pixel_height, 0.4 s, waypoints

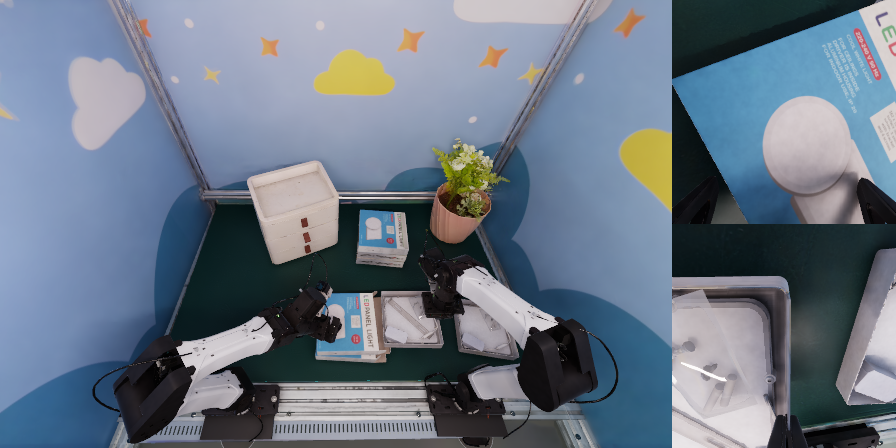R 313 795 327, 12 99 -3, 99 -12 -5, 2. L -22 823 320, 45 81 38, 85 -27 -45, 92. Camera 897, 1 76 65, 100 -1 0

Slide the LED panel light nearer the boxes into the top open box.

R437315103501501500498 L320327054494500509501
